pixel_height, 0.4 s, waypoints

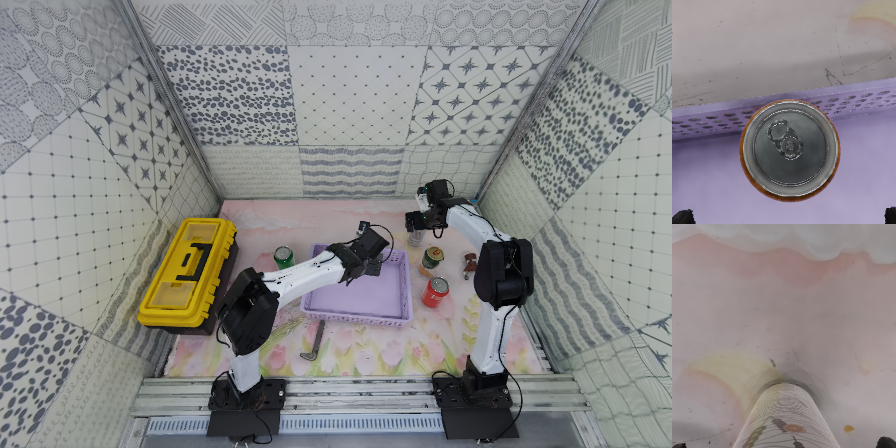R 305 779 629, -6 88 47, 99 0 13, 87. L 75 746 463, 14 78 61, 97 1 -24, 87. Camera 888, 0 78 63, 100 0 0

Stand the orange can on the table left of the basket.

R425224148495500499501 L362256104502501499501
